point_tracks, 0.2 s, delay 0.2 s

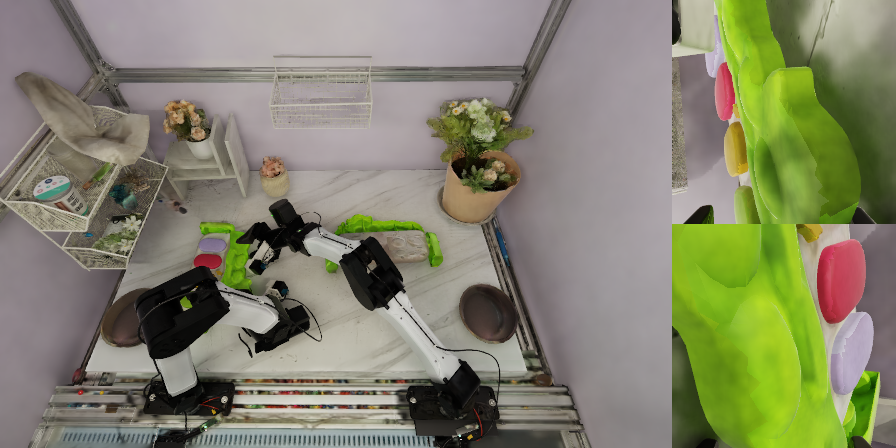R -265 71 1016, -89 26 38, -45 -69 -57, 61. L -263 204 907, -63 -31 71, 29 75 59, 61. Camera 894, -1 -59 -81
0: (280.4, 237.8, 0.971)
1: (255.0, 256.3, 1.039)
2: (238.9, 238.6, 0.993)
10: (258.4, 324.0, 0.822)
11: (244.0, 309.7, 0.931)
12: (230.0, 290.9, 0.883)

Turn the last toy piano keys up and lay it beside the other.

0: (280.5, 234.0, 0.973)
1: (255.3, 248.1, 1.050)
2: (238.4, 234.0, 0.992)
10: (260.3, 322.6, 0.824)
11: (249.7, 307.0, 0.938)
12: (232.1, 290.2, 0.888)
